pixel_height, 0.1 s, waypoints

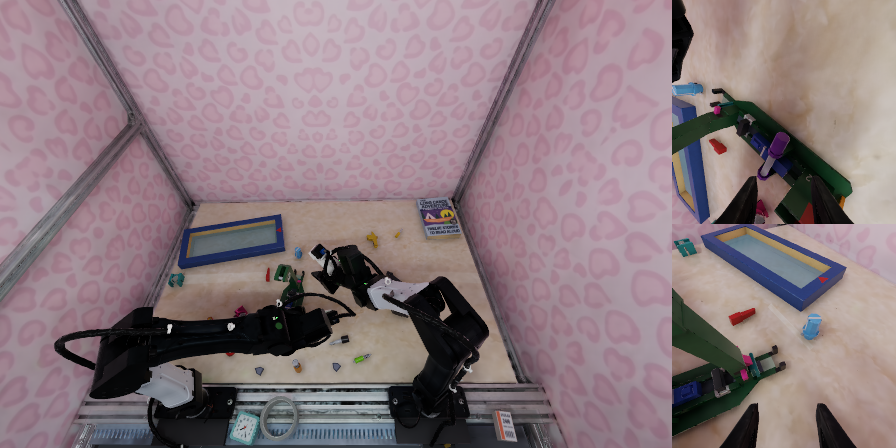R -69 780 462, -69 51 52, 58 -5 82, 41. L -119 787 301, 1 83 56, 25 54 -80, 40. Camera 884, -1 77 64, 100 2 0

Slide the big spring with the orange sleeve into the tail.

R319270105499500500501 L285335111495501501501
